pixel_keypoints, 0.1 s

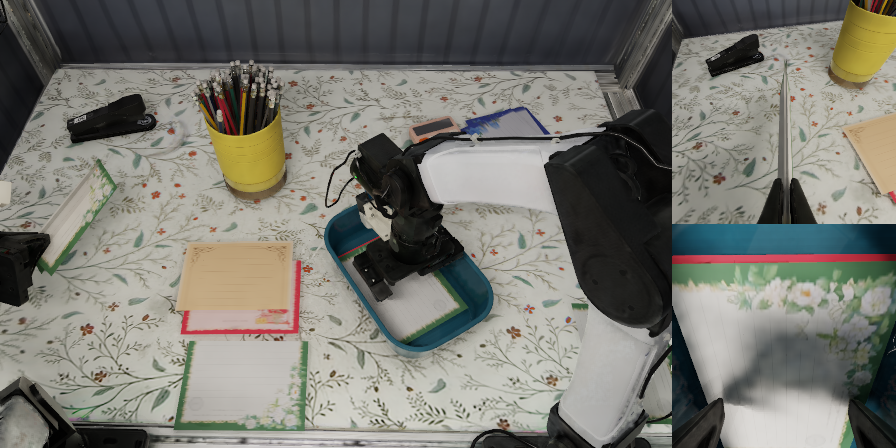R 100 80 769, 1 57 82, 86 -42 28, 88. L -383 22 678, 25 -39 89, 96 21 -18, 4. Camera 704, -2 -58 -82

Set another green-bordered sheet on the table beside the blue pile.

R576523517537619512600567513 L131595500211529501198524500
